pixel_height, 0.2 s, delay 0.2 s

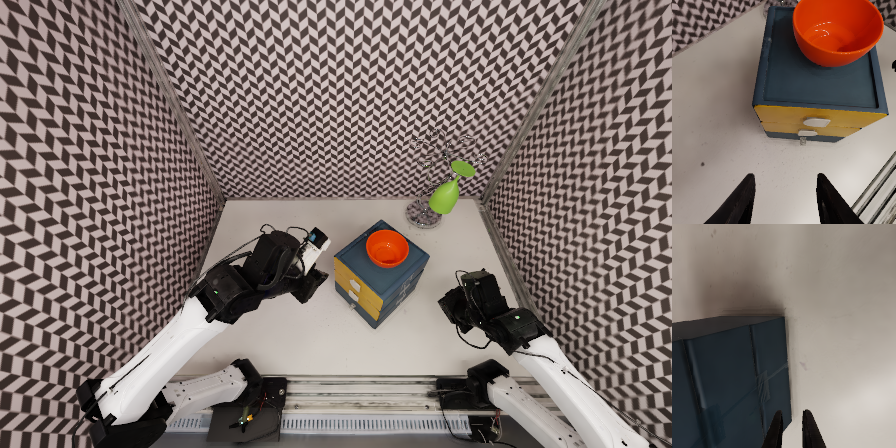R 287 743 311, -21 81 54, 51 56 -65, 9. L -52 574 320, 52 68 52, 72 -2 -69, 39. Camera 889, -1 78 63, 100 2 0

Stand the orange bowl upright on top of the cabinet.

R443303146500500500501 L321272308501502502501
